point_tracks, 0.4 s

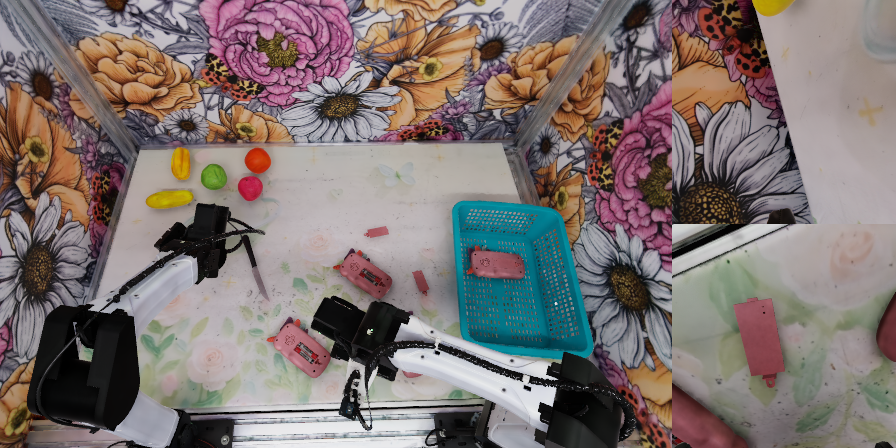R 56 264 718, -2 46 89, -94 -31 14, 80. L -382 42 807, -77 -11 62, 42 64 64, 0. Camera 843, 1 -48 -88
0: (370.0, 346.4, 0.611)
1: (387.8, 364.9, 0.711)
2: (340.6, 346.9, 0.725)
10: (194.7, 251.0, 0.732)
11: (169.9, 245.3, 0.813)
12: (163.4, 239.8, 0.801)

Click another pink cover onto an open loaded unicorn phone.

0: (371.8, 348.9, 0.629)
1: (391.2, 365.1, 0.729)
2: (343.2, 353.1, 0.740)
10: (194.8, 250.9, 0.732)
11: (169.9, 245.2, 0.813)
12: (163.5, 239.8, 0.801)
